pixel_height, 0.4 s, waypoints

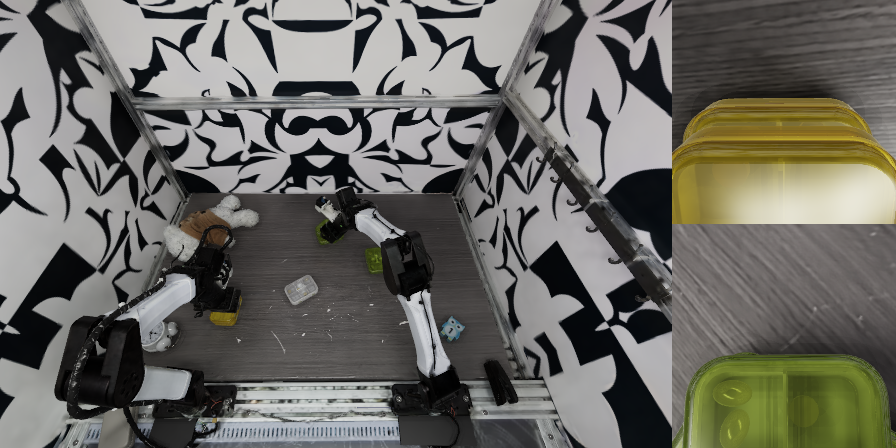R -19 849 653, -44 82 36, 65 1 76, 71. L -336 848 360, 0 99 15, 100 1 -6, 71. Camera 893, 0 78 62, 100 0 0

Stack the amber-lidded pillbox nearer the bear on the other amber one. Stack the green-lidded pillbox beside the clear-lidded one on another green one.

R329229042502499501520 L225305043501500500520
